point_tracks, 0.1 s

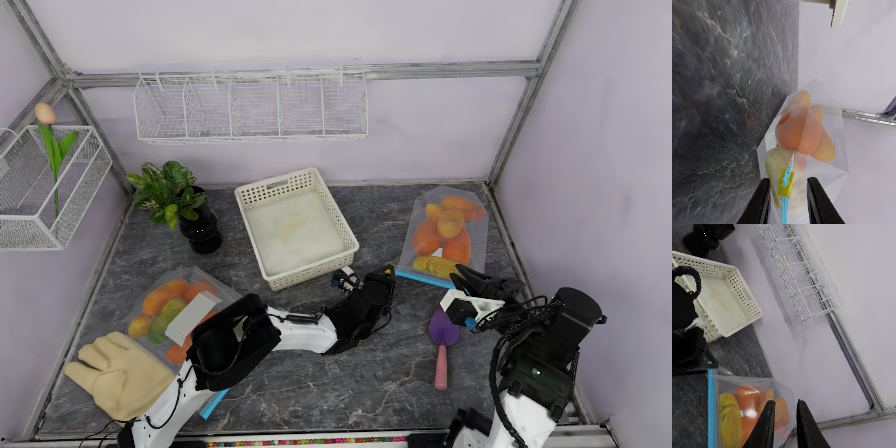R 218 88 670, -54 -57 62, 38 -82 -43, 19. L 130 122 935, 45 -50 74, 4 -82 -57, 24. Camera 875, -1 -63 -77
0: (516.9, 324.3, 0.596)
1: (454.3, 282.6, 0.678)
2: (465.7, 265.8, 0.662)
10: (370.6, 305.9, 0.846)
11: (390.2, 267.0, 0.922)
12: (388.0, 280.3, 0.948)

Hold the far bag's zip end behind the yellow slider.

0: (516.9, 324.4, 0.596)
1: (454.3, 282.8, 0.679)
2: (466.0, 265.5, 0.662)
10: (369.0, 308.2, 0.851)
11: (387.0, 268.6, 0.929)
12: (384.2, 281.8, 0.955)
